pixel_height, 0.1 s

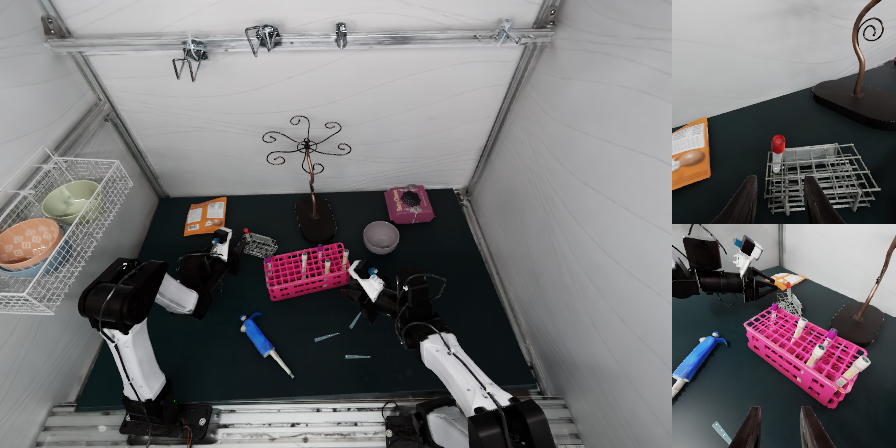R 26 712 390, -77 35 54, 57 0 82, 31. L -313 790 590, 32 17 93, 93 13 -34, 37. Camera 876, -1 77 64, 100 1 0

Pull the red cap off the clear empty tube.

R350288164500500500499 L242236079501498508499
